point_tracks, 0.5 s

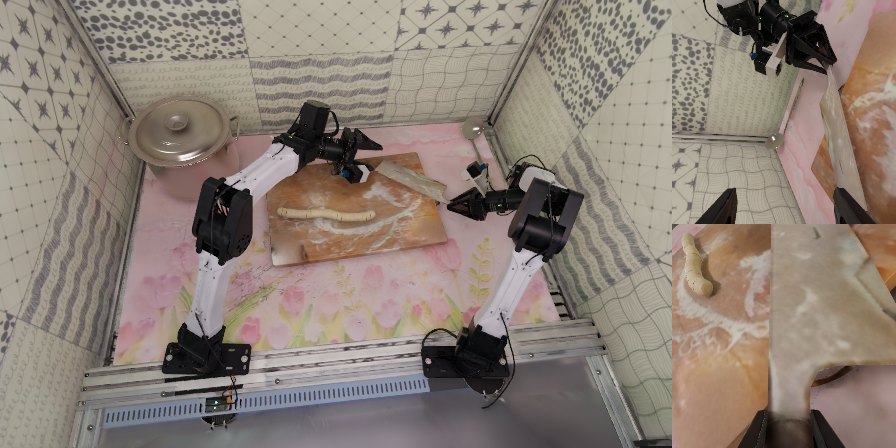R 333 -55 1079, -84 6 54, 45 -49 75, 27. L 93 -168 961, 94 12 33, -31 74 60, 58. Camera 944, 2 -51 -86
0: (498.5, 200.9, 1.015)
1: (451.4, 208.5, 1.062)
2: (455.0, 201.2, 1.097)
10: (327.9, 148.6, 0.922)
11: (367.2, 170.3, 0.985)
12: (378.5, 144.1, 0.937)

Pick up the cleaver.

0: (502.0, 194.7, 0.993)
1: (454.9, 199.2, 1.052)
2: (456.6, 195.9, 1.067)
10: (327.9, 148.6, 0.922)
11: (367.1, 170.5, 0.985)
12: (378.6, 143.9, 0.937)
